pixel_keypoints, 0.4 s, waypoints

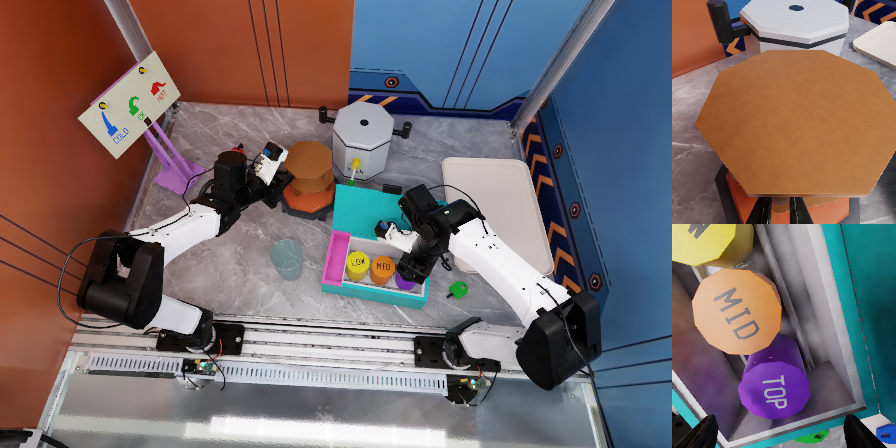R 184 92 857, -7 40 91, 52 -77 38, 76. L -124 -118 915, 62 -36 69, 72 60 -34, 12. Camera 913, 2 -46 -89

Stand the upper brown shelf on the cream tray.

R612530449576565467598522456 L420424438465410439459402435
